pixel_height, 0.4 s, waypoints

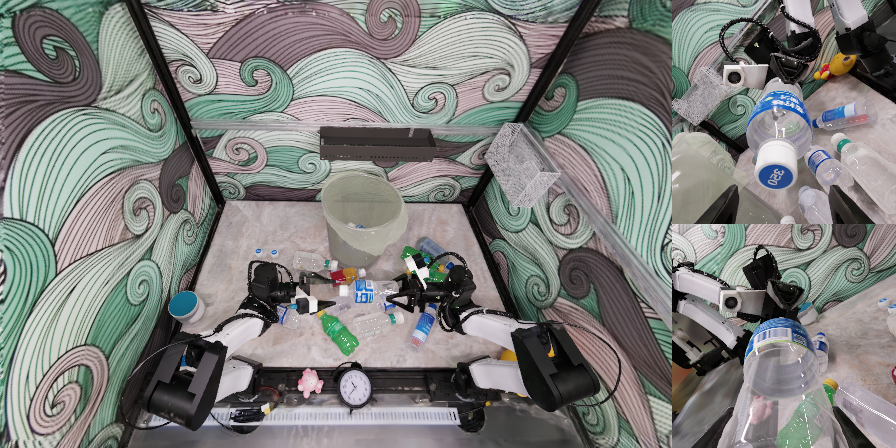R 163 701 343, -100 0 -1, 0 51 86, 59. L 5 699 339, 100 4 3, 0 70 -71, 60. Camera 913, 2 77 64, 100 -2 0

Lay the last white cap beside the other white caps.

R388292212500500500459 L340291218502501501501
